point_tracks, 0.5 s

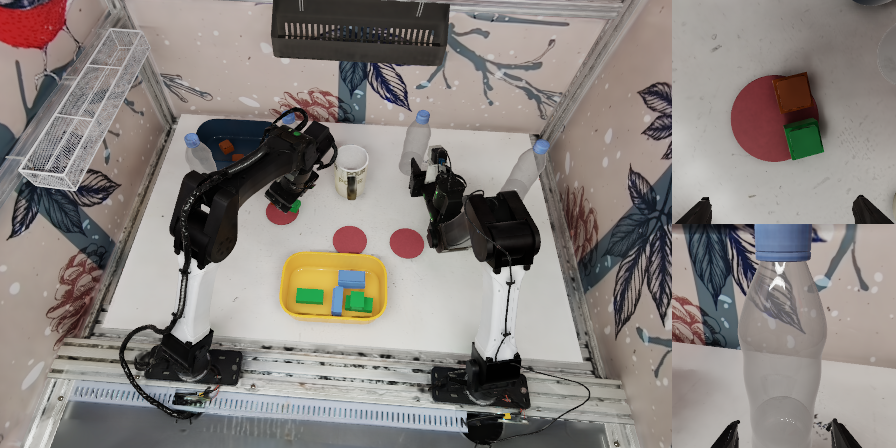R 229 -163 1085, -14 -81 57, 99 -12 8, 48. L -117 -73 1035, -23 29 93, 59 -72 37, 75. Camera 946, 1 -53 -85
0: (436.2, 197.2, 1.017)
1: (410.8, 163.1, 1.083)
2: (436.1, 160.4, 1.088)
10: (295.6, 175.6, 0.924)
11: (300.9, 182.0, 1.053)
12: (277.0, 208.3, 1.017)

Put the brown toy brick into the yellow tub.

0: (436.2, 197.2, 1.017)
1: (410.6, 163.1, 1.082)
2: (436.3, 160.4, 1.088)
10: (286.2, 165.8, 0.959)
11: (290.6, 173.5, 1.088)
12: (272.2, 202.2, 1.049)
